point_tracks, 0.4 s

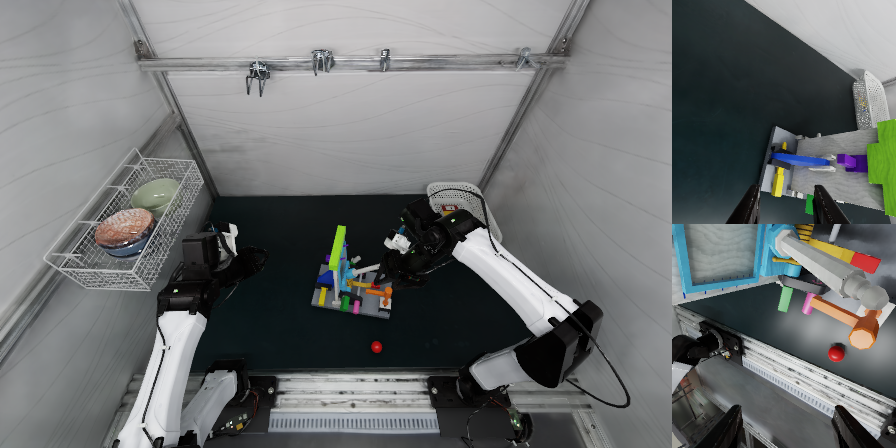R 131 150 694, -52 63 58, 85 29 44, 56. L -199 87 721, 41 -18 89, 79 -43 -45, 36. Camera 862, -1 -65 -76
0: (420.8, 256.8, 0.625)
1: (375.8, 280.2, 0.677)
2: (398.9, 286.2, 0.711)
10: (225.1, 272.9, 0.614)
11: (267.4, 253.2, 0.709)
12: (253.3, 261.2, 0.734)

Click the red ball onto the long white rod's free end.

0: (404.8, 273.9, 0.622)
1: (374.4, 308.7, 0.677)
2: (393.5, 295.1, 0.724)
10: (225.1, 272.8, 0.614)
11: (267.5, 253.1, 0.709)
12: (253.2, 261.2, 0.734)
